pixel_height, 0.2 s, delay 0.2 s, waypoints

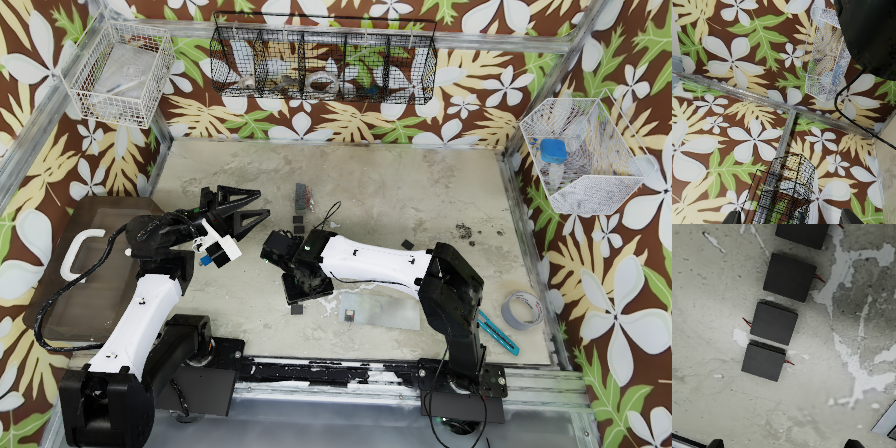R -60 830 314, -12 99 5, 95 10 30, 52. L -133 558 384, 95 -18 24, 23 95 -21, 43. Camera 926, 1 85 52, 100 -2 0

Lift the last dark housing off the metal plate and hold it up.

R332291129524423510501 L259204367501500500501
